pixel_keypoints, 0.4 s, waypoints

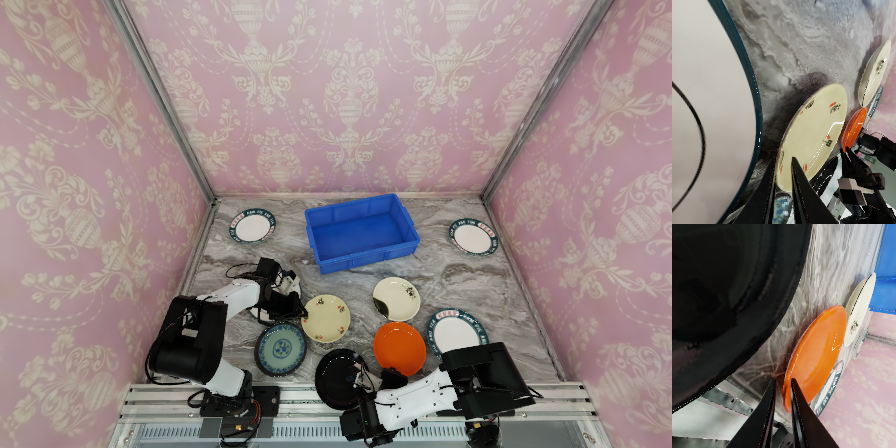R 154 412 793, 25 -4 97, 26 -96 -10, 17. L -102 278 890, 62 49 62, 78 -37 -50, 16. Camera 893, 0 -63 -78

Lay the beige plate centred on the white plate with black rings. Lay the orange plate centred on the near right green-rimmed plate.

R552762509555725507556715509 L438618506469635512464637502
